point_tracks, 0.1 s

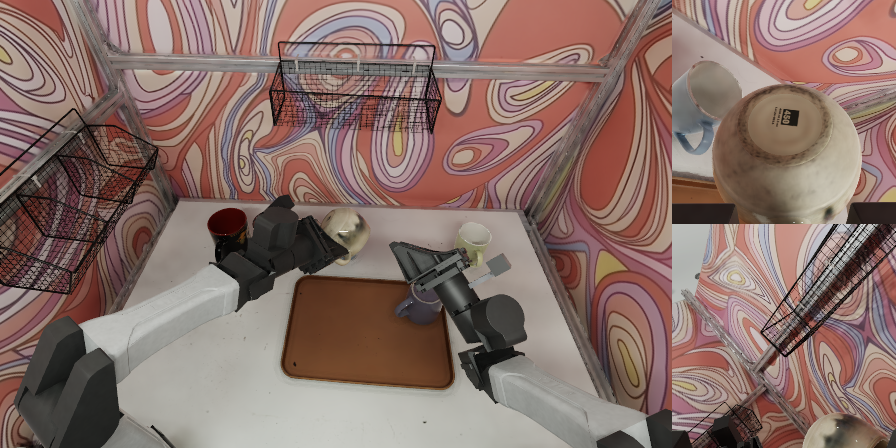R 115 45 648, -47 -83 29, 46 5 89, 40. L 11 64 743, 58 -23 78, 64 -47 -61, 14. Camera 790, -1 -69 -72
0: (434.8, 307.6, 0.613)
1: (393.7, 248.7, 0.621)
2: (403.5, 248.3, 0.674)
10: (303.8, 273.8, 0.649)
11: (346.4, 251.1, 0.732)
12: (335.8, 258.0, 0.753)

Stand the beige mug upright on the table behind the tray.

0: (427.1, 306.4, 0.617)
1: (389.9, 245.5, 0.624)
2: (397.5, 247.5, 0.679)
10: (294.8, 268.0, 0.622)
11: (342.2, 241.5, 0.696)
12: (336.9, 245.6, 0.711)
